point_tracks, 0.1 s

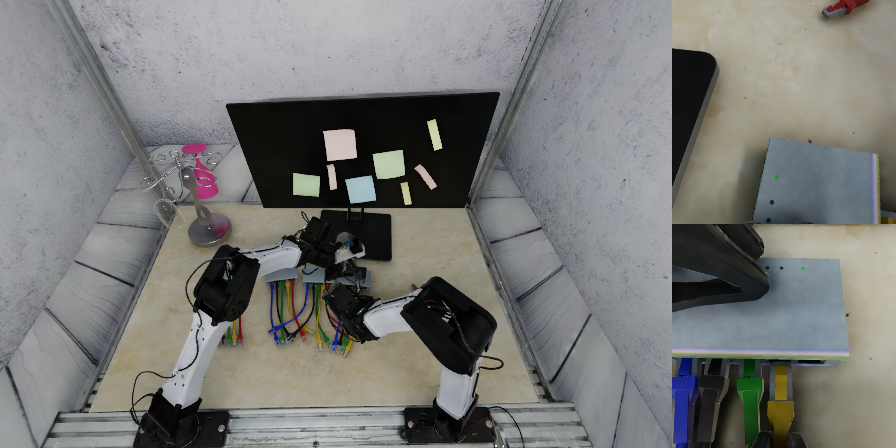R 65 225 949, 10 -7 99, 99 9 -9, 6. L 55 144 999, 79 38 48, 4 75 -66, 14. Camera 877, -1 -67 -74
0: (356.7, 314.3, 0.830)
1: (353.7, 299.5, 0.950)
2: (362.3, 300.5, 0.948)
10: (322.3, 257.5, 0.941)
11: (354.1, 274.9, 0.987)
12: (353.3, 265.7, 1.010)

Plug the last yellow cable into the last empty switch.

0: (356.5, 313.2, 0.831)
1: (354.3, 298.6, 0.951)
2: (361.1, 299.3, 0.949)
10: (322.6, 260.0, 0.948)
11: (353.8, 278.0, 0.993)
12: (352.9, 268.9, 1.016)
